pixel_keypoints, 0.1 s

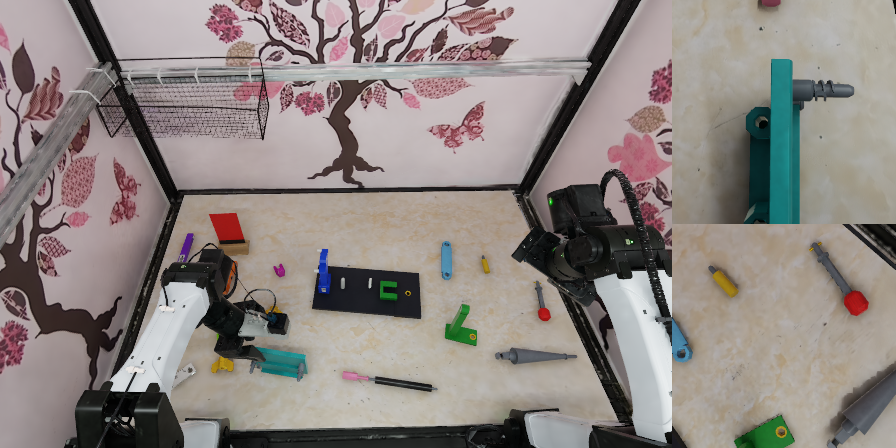R 400 85 703, 26 23 94, 73 59 -34, 89. L -151 248 770, 50 62 60, -16 75 -64, 47. Camera 894, 0 -64 -77

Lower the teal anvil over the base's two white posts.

R733555500686541500739596500 L397644526431702532438660524
